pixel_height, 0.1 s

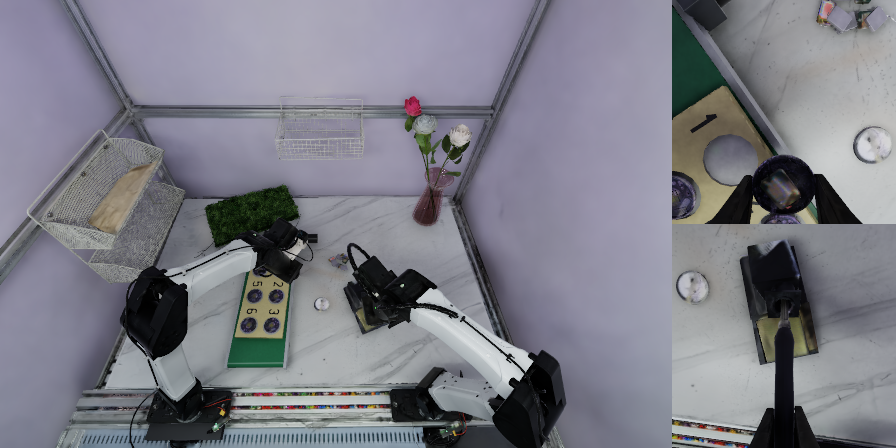R 115 750 318, -4 96 27, 99 -1 17, 13. L -137 802 469, 18 94 28, 83 1 -56, 42. Camera 897, 0 77 63, 100 0 0

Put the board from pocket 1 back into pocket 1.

R378310141501498501487 L282263116503491498494
